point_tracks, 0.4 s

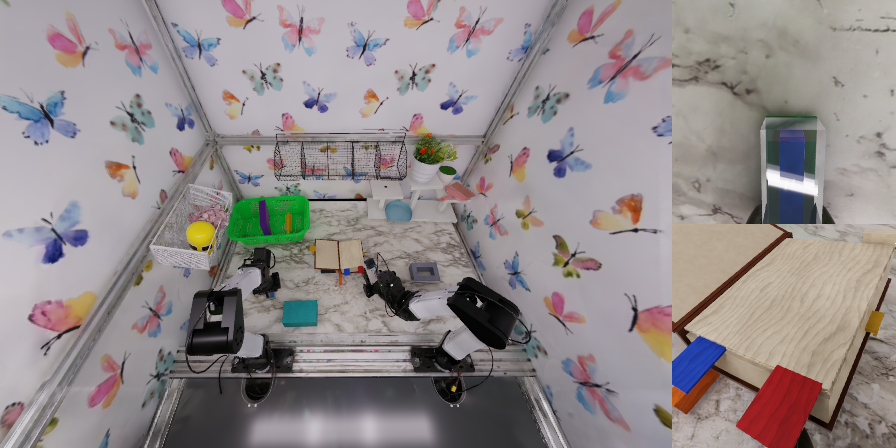R 115 206 895, -47 -27 84, 84 -42 34, 0. L -269 261 907, -6 45 89, 96 -20 17, 24. Camera 888, 0 -64 -77
0: (383.6, 289.9, 0.794)
1: (362.3, 275.9, 0.891)
2: (366.2, 273.4, 0.898)
10: (264.1, 281.0, 0.800)
11: (276.2, 286.0, 0.911)
12: (265.4, 288.7, 0.904)

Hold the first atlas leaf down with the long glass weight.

0: (380.0, 284.6, 0.752)
1: (358.5, 269.4, 0.849)
2: (362.7, 267.0, 0.856)
10: (264.1, 281.0, 0.801)
11: (273.3, 286.8, 0.909)
12: (268.4, 288.0, 0.906)
